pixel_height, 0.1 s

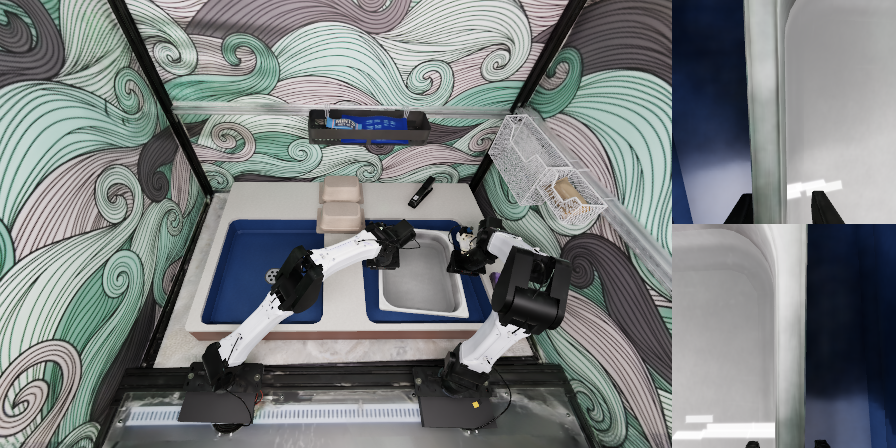R 417 801 464, -12 97 22, 99 14 -9, 33. L 175 801 485, 16 94 29, 99 -15 -8, 34. Camera 857, 2 77 63, 100 -2 0

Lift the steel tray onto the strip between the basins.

R454270054500501499490 L381264052500501501489
